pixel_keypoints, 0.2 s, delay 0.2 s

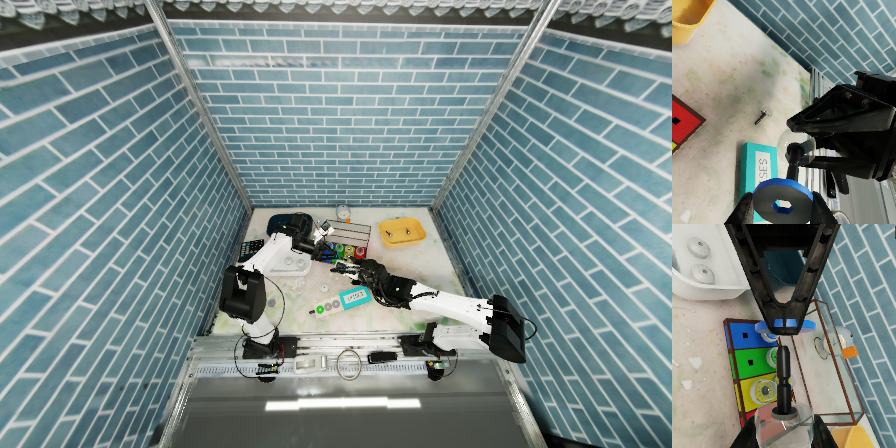R 58 150 769, -48 -30 83, 36 -92 -13, 31. L -7 123 770, 92 34 19, 14 17 -98, 33. Camera 891, 1 -63 -77

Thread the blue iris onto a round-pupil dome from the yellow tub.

R533580500513563499516550501 L471532497500549506498544491
